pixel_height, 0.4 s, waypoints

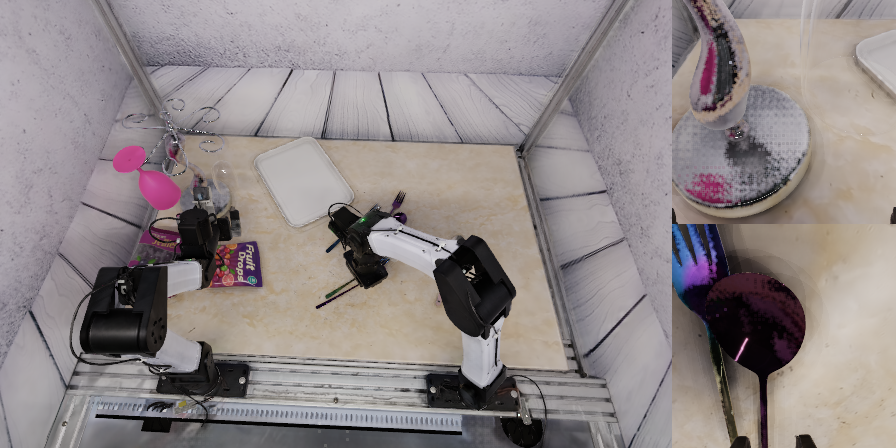R 72 883 362, 2 100 -2, 51 -3 -86, 21. L -324 824 527, -13 42 90, 99 6 11, 93. Camera 927, 0 86 51, 100 0 0

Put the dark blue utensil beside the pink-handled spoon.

R362283004501500501499
